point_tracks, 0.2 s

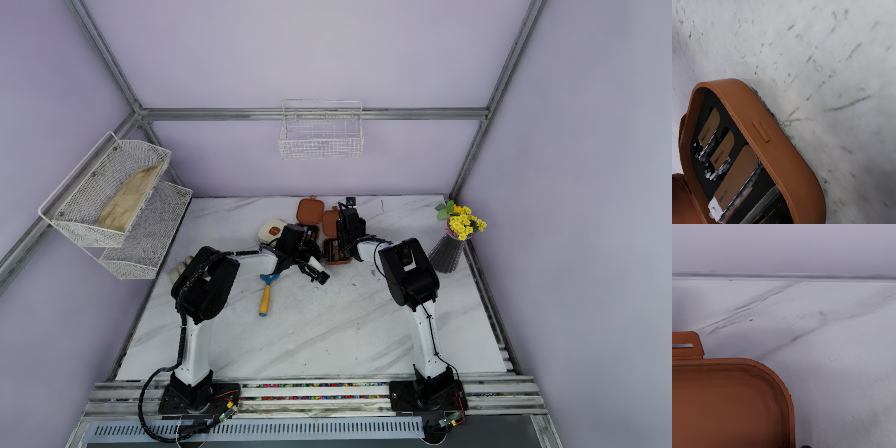R 50 -12 1069, -3 -36 93, 100 -3 2, 3. L -41 119 1004, 67 12 73, -52 78 35, 0. Camera 883, 0 -63 -78
0: (351.9, 233.3, 0.958)
1: (346.3, 221.0, 1.069)
2: (352.3, 220.8, 1.070)
10: (298.5, 256.0, 0.917)
11: (323.1, 259.4, 1.008)
12: (325.9, 255.3, 1.001)

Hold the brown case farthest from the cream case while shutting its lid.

0: (352.2, 232.2, 0.959)
1: (341.3, 219.7, 1.070)
2: (358.3, 219.3, 1.071)
10: (298.1, 257.1, 0.917)
11: (322.3, 261.4, 1.008)
12: (325.3, 257.2, 1.001)
